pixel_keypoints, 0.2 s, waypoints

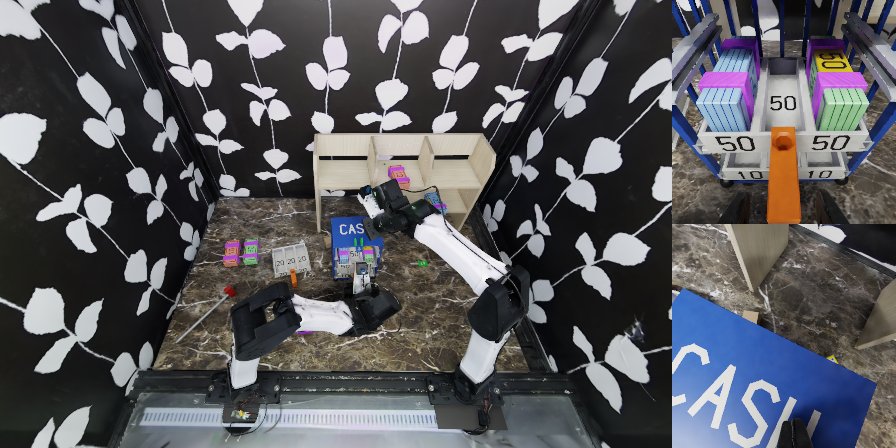R 103 7 856, -31 11 94, 86 -39 33, 2. L 70 174 871, -5 -47 88, 100 -3 4, 41. Camera 883, 1 -64 -77

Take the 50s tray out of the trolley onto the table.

R551498504529509502536503506 L527617510532576508511577508
